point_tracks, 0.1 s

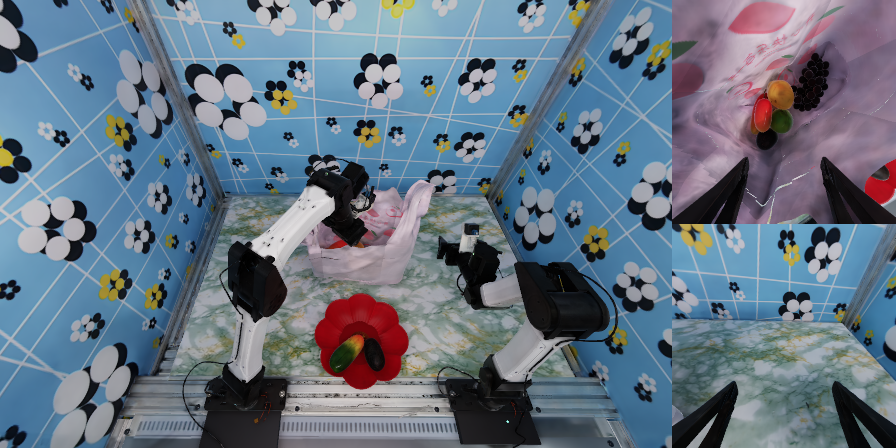R 392 52 914, 2 -58 82, 100 0 -3, 92. L 30 29 799, 16 45 88, 70 57 -42, 72. Camera 842, 0 -65 -76
0: (468.8, 265.4, 0.816)
1: (438.1, 239.8, 0.915)
2: (472.7, 239.9, 0.912)
10: (340.5, 214.0, 0.694)
11: (358.4, 243.9, 0.780)
12: (335.3, 224.9, 0.819)

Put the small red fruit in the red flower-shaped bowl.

10: (336.9, 217.8, 0.730)
11: (352.2, 246.3, 0.818)
12: (331.6, 226.5, 0.855)
